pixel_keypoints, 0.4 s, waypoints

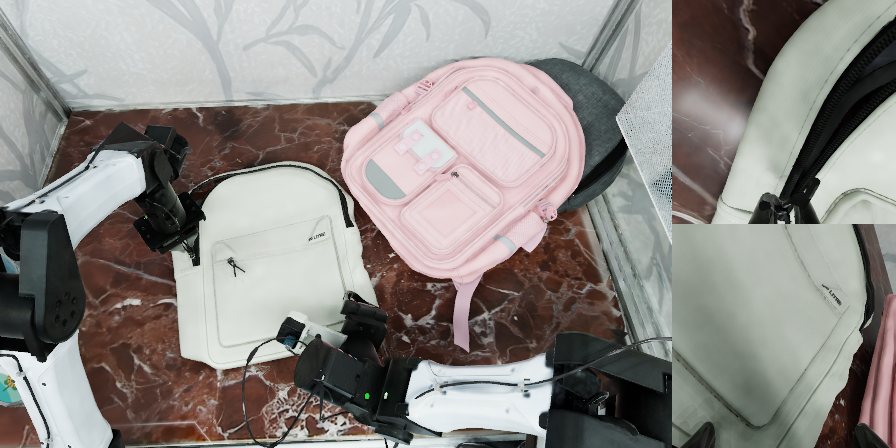R 12 150 747, -18 -40 90, 38 -87 -32, 77. L -277 37 844, 1 51 86, 78 -55 32, 11. Camera 789, -2 -48 -87

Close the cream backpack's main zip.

R544714453516641456541575411 L336474496370511503344536496
